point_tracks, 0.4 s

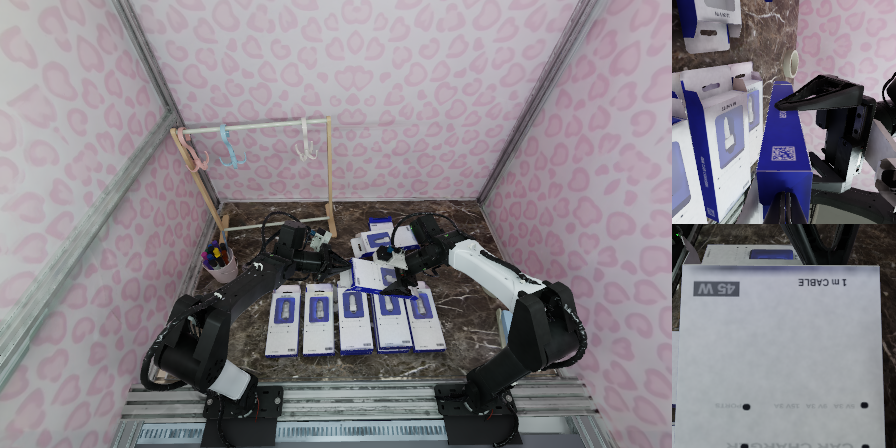R 135 155 804, -74 46 48, -5 -76 65, 89. L 29 118 789, 93 15 35, 36 -64 -68, 0. Camera 876, 0 -64 -77
0: (419.6, 260.9, 0.746)
1: (385.9, 294.9, 0.768)
2: (379.9, 261.6, 0.839)
10: (305.5, 261.1, 0.747)
11: (347.6, 263.6, 0.782)
12: (344.9, 267.4, 0.796)

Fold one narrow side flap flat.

0: (435.0, 254.6, 0.757)
1: (397.7, 283.5, 0.790)
2: (396.3, 252.4, 0.859)
10: (310.4, 260.4, 0.740)
11: (353.3, 262.8, 0.770)
12: (350.7, 266.2, 0.785)
